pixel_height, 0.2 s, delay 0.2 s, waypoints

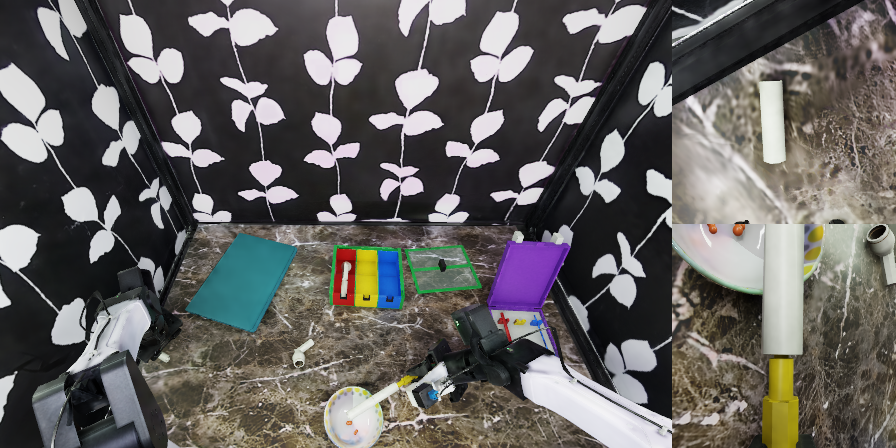R 156 736 265, -68 72 11, -40 -50 77, 14. L -416 748 342, -25 96 15, 48 -1 88, 36. Camera 836, -1 72 70, 100 1 0

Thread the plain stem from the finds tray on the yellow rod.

R415376100500499500486 L156345088500493505501
